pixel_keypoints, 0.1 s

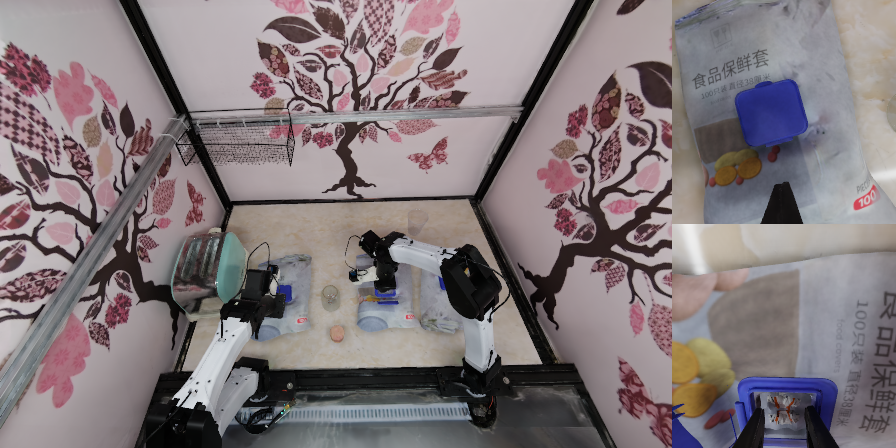R 161 218 946, 5 65 76, 1 -76 65, 27. L -192 247 859, 9 18 98, 99 8 -10, 0. Camera 914, -3 -64 -77

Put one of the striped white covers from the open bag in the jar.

R549567497546601501545587494 L427623500443616500437615500
